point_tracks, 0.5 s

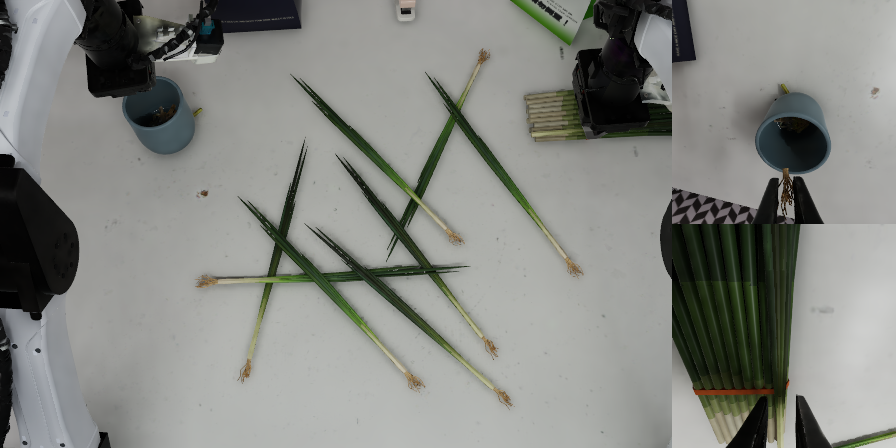R 322 -126 929, 5 38 93, 6 92 -38, 16. L -231 -172 877, 6 22 97, 15 96 -22, 12. Camera 876, -6 -35 -93
0: (622.0, 68.9, 0.818)
1: (589.8, 111.0, 0.936)
2: (595.3, 136.0, 0.922)
10: (103.3, 31.1, 0.760)
11: (142.1, 91.5, 0.873)
12: (139.6, 66.4, 0.881)

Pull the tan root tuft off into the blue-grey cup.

0: (629.1, 59.5, 0.785)
1: (593.1, 97.7, 0.905)
2: (600.3, 125.1, 0.893)
10: (124.7, 54.2, 0.834)
11: (155.5, 119.2, 0.939)
12: (154.1, 98.3, 0.951)
